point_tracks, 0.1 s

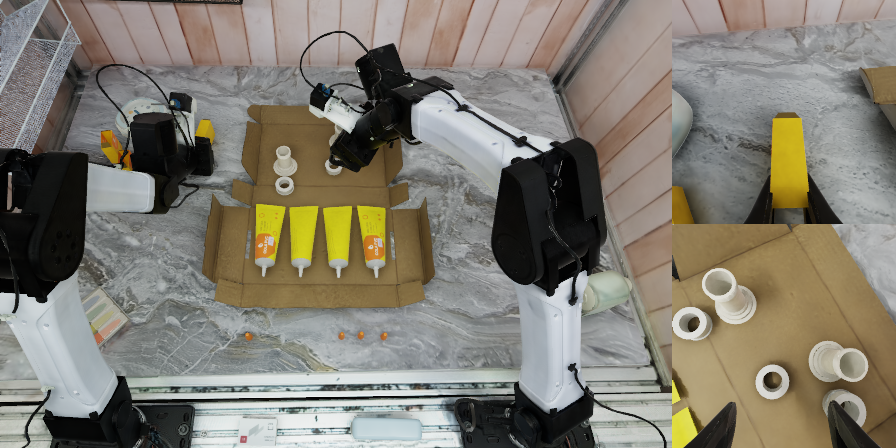R 13 -147 777, -47 11 88, 49 -80 36, 65. L -275 -166 831, 9 -49 86, 99 11 -4, 20. Camera 702, 3 -45 -89
0: (378.0, 127.2, 0.672)
1: (332.1, 163.6, 0.762)
2: (353.5, 131.1, 0.793)
10: (175.7, 164.3, 0.728)
11: (210.9, 143.8, 0.831)
12: (191.6, 141.8, 0.832)

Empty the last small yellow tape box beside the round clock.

0: (374.9, 135.9, 0.696)
1: (331.4, 174.2, 0.783)
2: (352.0, 143.0, 0.818)
10: (175.6, 164.8, 0.737)
11: (206.6, 141.3, 0.838)
12: (187.5, 140.0, 0.838)
